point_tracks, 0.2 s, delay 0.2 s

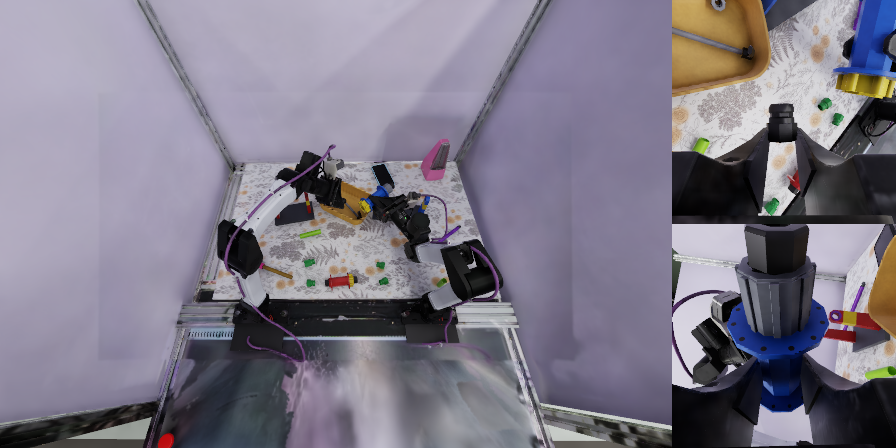R 131 -87 887, -58 -76 29, -1 36 93, 34. L 12 -74 903, 71 14 69, 64 28 -72, 26. Camera 958, -2 -51 -86
0: (394.2, 225.4, 0.853)
1: (373.6, 196.5, 0.862)
2: (371.4, 203.2, 0.912)
10: (313.8, 196.8, 0.820)
11: (343.4, 205.2, 0.886)
12: (335.2, 202.4, 0.920)

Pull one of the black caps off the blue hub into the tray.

0: (393.9, 225.0, 0.851)
1: (371.8, 198.9, 0.876)
2: (373.4, 199.5, 0.894)
10: (315.2, 189.9, 0.870)
11: (336.6, 198.3, 0.961)
12: (332.9, 196.7, 0.973)
